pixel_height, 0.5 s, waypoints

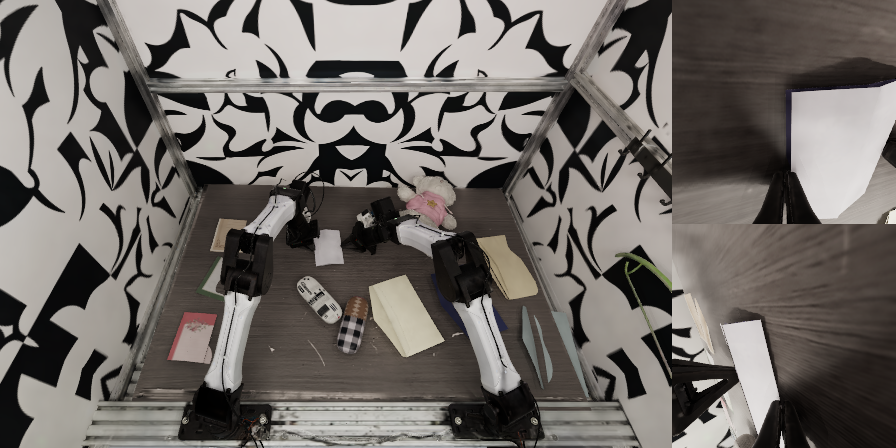R 37 893 621, -76 64 13, 63 77 -13, 0. L -69 891 609, 30 95 0, 95 -30 8, 0. Camera 904, 1 78 62, 100 -1 0

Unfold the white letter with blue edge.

R344246008499499498500 L303245022505500457500
